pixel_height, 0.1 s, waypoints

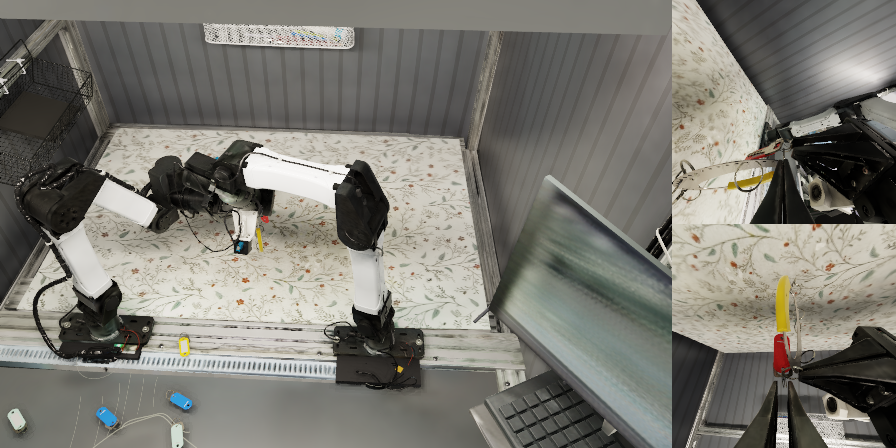R -171 826 830, 12 80 59, -98 2 18, 11. L -200 847 844, 99 2 -17, -6 -90 -42, 2. Camera 1045, 0 73 68, 100 0 0

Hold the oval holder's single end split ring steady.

R259204219500501500501 L248206200500500500498
